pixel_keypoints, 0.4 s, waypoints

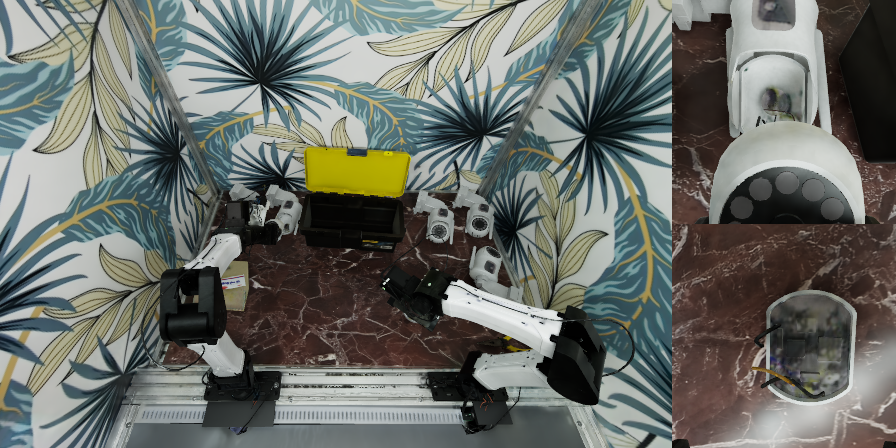R 220 243 806, 13 35 93, 82 49 -30, 84. L -224 24 946, 27 -6 96, 96 10 -26, 62. Camera 884, 0 -62 -79

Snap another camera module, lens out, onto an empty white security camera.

R582622501562612504598645493 L415515516443513518425509512
